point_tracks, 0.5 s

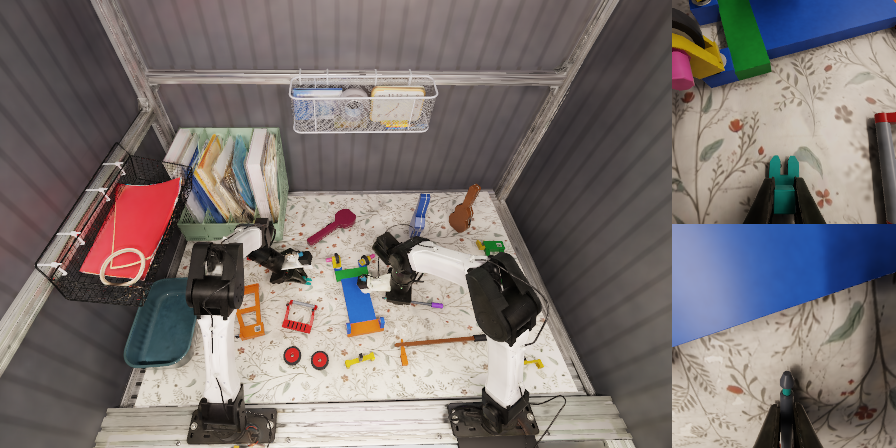R 176 222 950, 1 63 78, 16 -77 62, 7. L -104 167 987, 69 52 50, -15 78 -61, 12. Camera 894, 0 -63 -78
0: (401.3, 278.6, 0.857)
1: (395.1, 302.9, 0.942)
2: (395.5, 294.5, 0.959)
10: (271.5, 260.1, 0.927)
11: (301.1, 282.8, 0.977)
12: (303.3, 273.6, 0.997)

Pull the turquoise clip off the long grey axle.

0: (401.3, 278.6, 0.857)
1: (395.0, 306.3, 0.935)
2: (395.6, 291.2, 0.965)
10: (271.5, 260.5, 0.928)
11: (299.8, 287.0, 0.972)
12: (303.6, 271.3, 1.006)
